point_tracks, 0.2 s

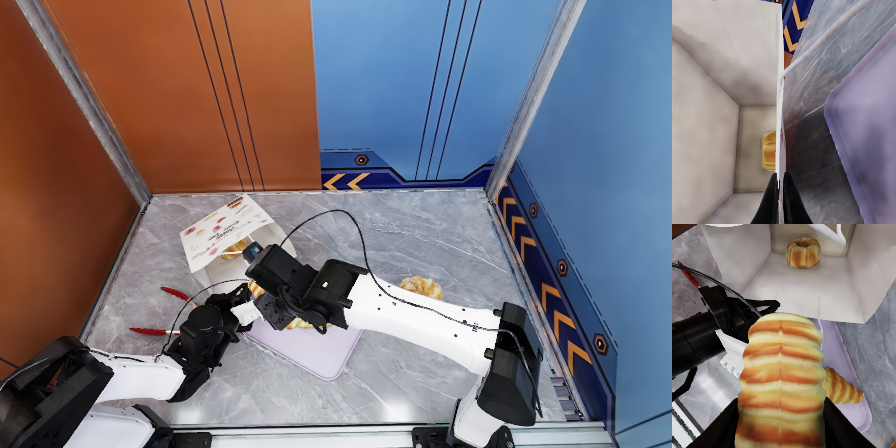R -115 142 718, -41 15 90, 69 -59 41, 58. L -216 151 858, 20 -57 80, 37 80 48, 2. Camera 863, -1 -66 -75
0: (296.7, 298.4, 0.610)
1: (262.2, 309.9, 0.701)
2: (292.3, 283.0, 0.734)
10: (221.3, 329.2, 0.762)
11: (246.5, 291.6, 0.863)
12: (242.0, 285.0, 0.852)

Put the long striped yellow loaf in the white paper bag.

0: (296.0, 280.6, 0.617)
1: (262.8, 292.8, 0.711)
2: (293.1, 268.2, 0.742)
10: (221.3, 329.1, 0.762)
11: (246.2, 291.3, 0.863)
12: (242.1, 285.2, 0.853)
